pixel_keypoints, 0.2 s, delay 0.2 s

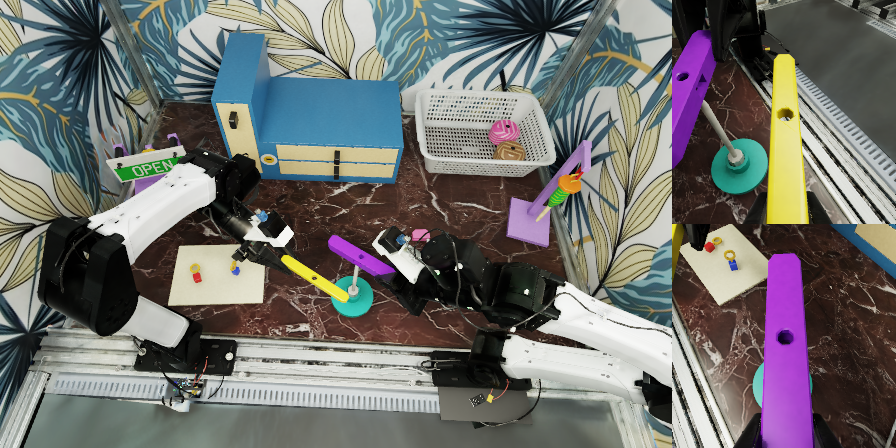R 91 91 711, -64 -4 77, 56 -71 43, 24. L -85 74 712, 73 66 16, -54 71 -44, 18. Camera 848, 2 -52 -86

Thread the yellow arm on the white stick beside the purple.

R603590497544580500549568487 L402497497450567502457555491
